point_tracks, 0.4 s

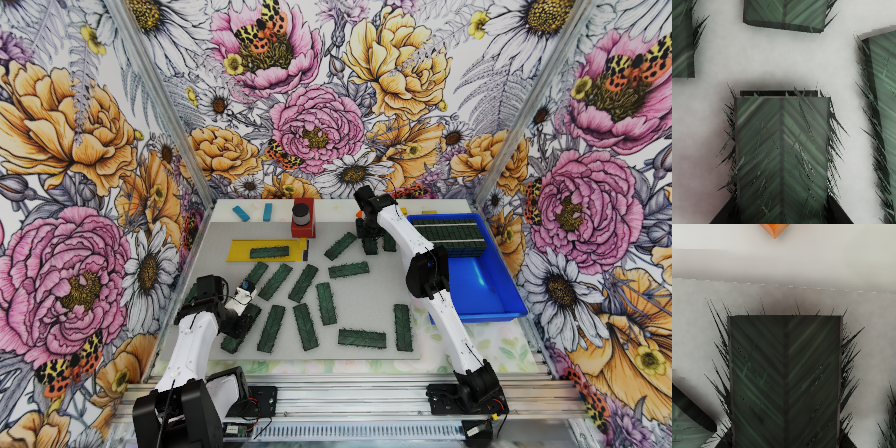R 119 40 1071, -2 38 93, 100 -6 5, 44. L -278 296 843, 12 40 91, 92 30 -26, 47. Camera 885, 0 -65 -76
0: (372.0, 222.5, 0.960)
1: (359.2, 235.2, 1.070)
2: (376.0, 234.2, 1.073)
10: (222.7, 319.7, 0.734)
11: (251.8, 327.9, 0.835)
12: (233.1, 319.1, 0.852)

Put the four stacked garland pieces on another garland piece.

0: (372.3, 224.5, 0.960)
1: (356.4, 235.9, 1.070)
2: (377.7, 234.8, 1.075)
10: (221.8, 323.6, 0.740)
11: (254.4, 331.7, 0.839)
12: (230.1, 319.8, 0.862)
